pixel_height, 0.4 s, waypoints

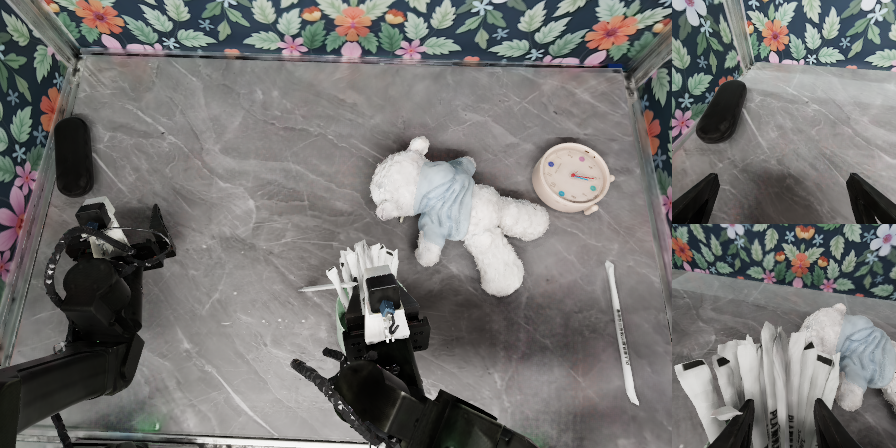R 47 584 105, -13 39 91, 99 -4 16, 44. L -345 672 230, -23 29 93, 97 6 22, 96. Camera 762, -1 95 31, 100 1 0

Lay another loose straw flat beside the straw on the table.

R365286180499497502492 L126218090
